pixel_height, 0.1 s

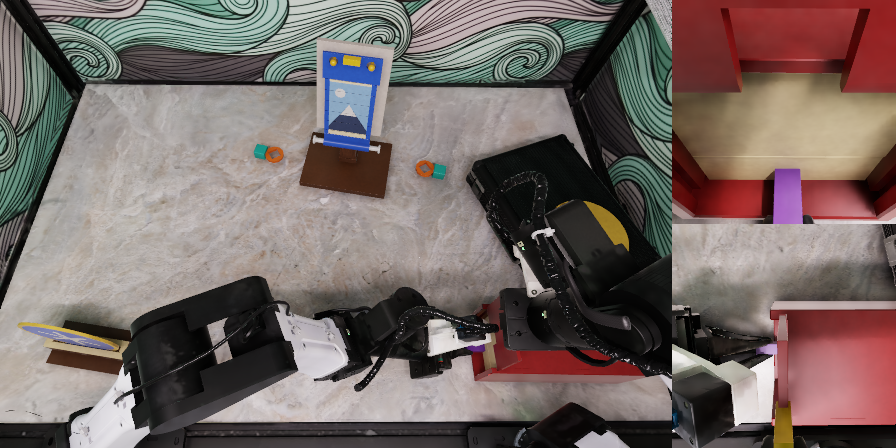R 239 529 141, 0 98 22, 100 0 0, 7. L 215 694 142, 90 43 0, 0 -1 -100, 12. Camera 708, 1 88 47, 100 -1 0

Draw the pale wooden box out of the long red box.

R518322179500500500496 L455347019500500500496
